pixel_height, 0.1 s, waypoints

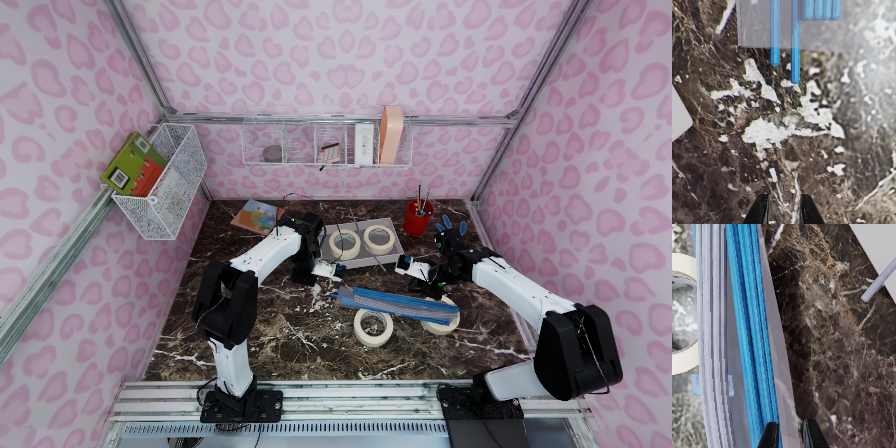R 230 758 389, -47 87 15, 32 1 95, 14. L -71 772 416, 14 99 -3, -18 -1 -98, 18. Camera 871, 0 77 64, 100 0 0

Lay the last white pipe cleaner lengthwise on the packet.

R402271115500527500501 L312281099500500501501
